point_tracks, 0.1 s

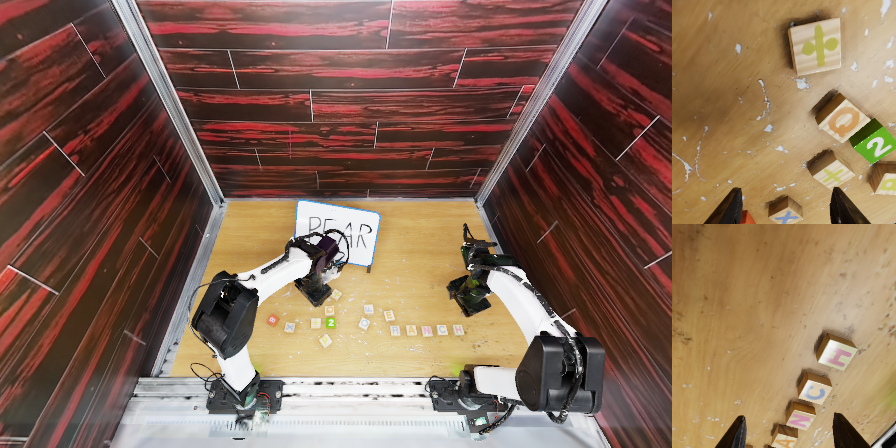R 367 244 822, 0 61 79, 37 73 -57, 51. L -70 232 867, -1 64 77, 69 56 -46, 52. Camera 891, 0 -63 -78
0: (474.7, 288.6, 0.727)
1: (451.4, 295.2, 0.842)
2: (466.3, 316.7, 0.801)
10: (311.7, 279.1, 0.775)
11: (321.4, 305.6, 0.850)
12: (306.5, 290.0, 0.883)

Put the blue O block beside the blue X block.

0: (479.8, 281.2, 0.723)
1: (454.1, 290.9, 0.835)
2: (473.2, 310.2, 0.796)
10: (326.5, 283.1, 0.769)
11: (336.2, 308.2, 0.847)
12: (319.0, 294.2, 0.876)
